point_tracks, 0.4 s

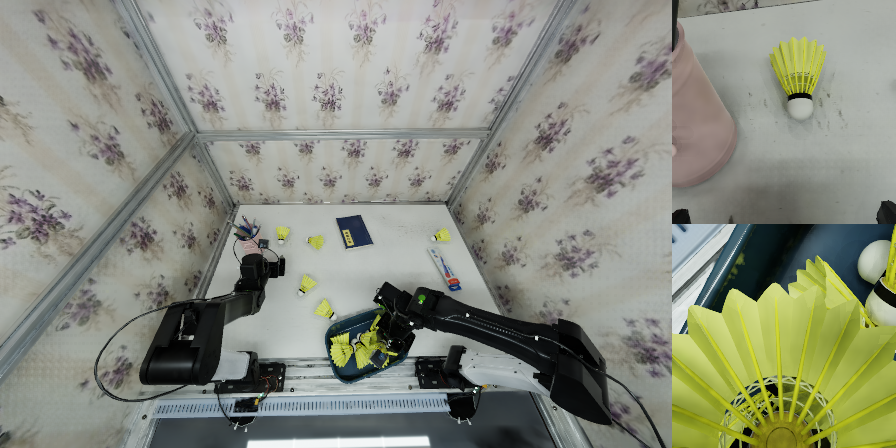R 144 363 640, -30 77 57, -73 -56 38, 25. L -260 130 823, -4 -37 93, 99 7 7, 89. Camera 791, 1 -65 -76
0: (402.1, 323.8, 0.573)
1: (389.5, 349.4, 0.632)
2: (377.4, 337.8, 0.649)
10: (260.4, 275.6, 0.711)
11: (283.5, 258.0, 0.827)
12: (255.0, 256.4, 0.819)

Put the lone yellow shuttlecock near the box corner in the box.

0: (400.5, 325.2, 0.579)
1: (386.1, 349.8, 0.638)
2: (376.8, 340.8, 0.651)
